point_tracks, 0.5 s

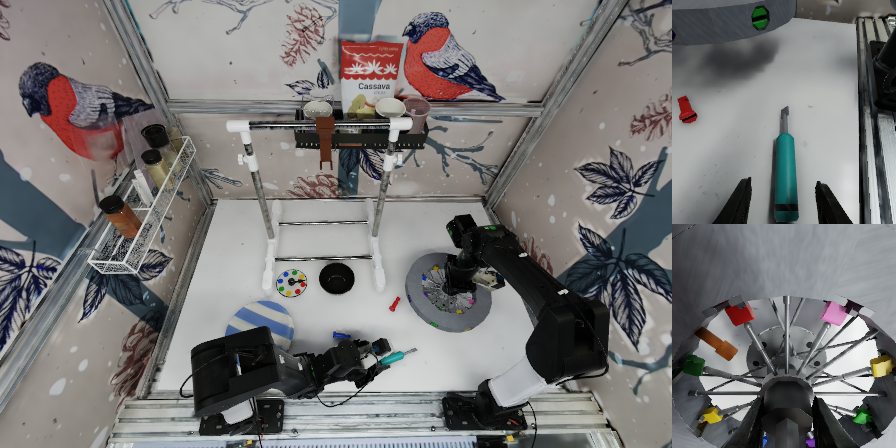R 330 179 845, -2 62 79, -14 78 -61, 32. L 124 360 789, 83 8 55, 32 74 -59, 42. Camera 894, 1 -63 -77
0: (466.1, 265.0, 0.750)
1: (449.7, 278.1, 0.861)
2: (451.5, 294.5, 0.829)
10: (345.9, 366.1, 0.723)
11: (387.0, 369.8, 0.771)
12: (377.5, 346.5, 0.807)

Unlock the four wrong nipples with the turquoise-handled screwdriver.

0: (466.0, 265.0, 0.750)
1: (450.2, 283.0, 0.851)
2: (450.9, 289.3, 0.839)
10: (353.5, 365.4, 0.737)
11: (393.6, 368.8, 0.785)
12: (383.6, 345.8, 0.822)
